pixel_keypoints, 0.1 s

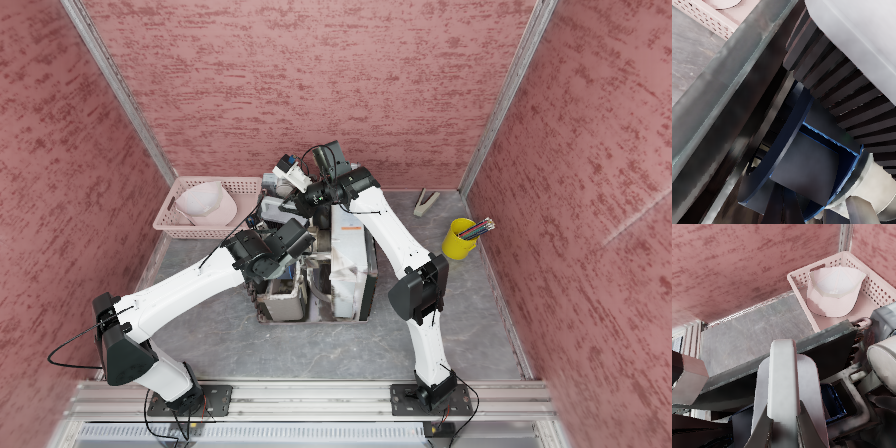R -133 -47 768, -84 23 49, 28 -59 75, 15. L -147 76 778, -10 -2 99, 85 -53 7, 0. Camera 885, 0 -62 -79

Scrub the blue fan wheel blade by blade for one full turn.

R498459489459482499461476484 L441553514448540512441546512
